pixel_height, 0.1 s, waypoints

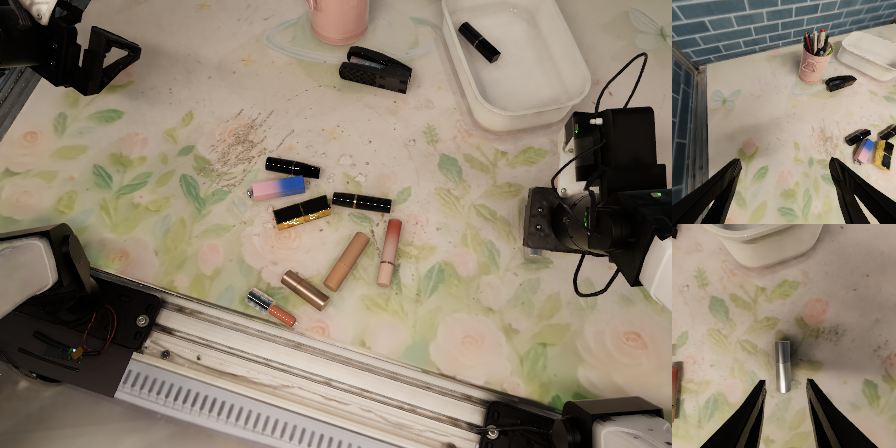R 256 621 280, 5 90 43, 99 -1 -10, 43. L -273 507 464, 48 63 61, 80 -1 -61, 92. Camera 694, 0 91 40, 100 0 0

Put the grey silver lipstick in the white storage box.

R546222055500500500499 L100034187500501500501
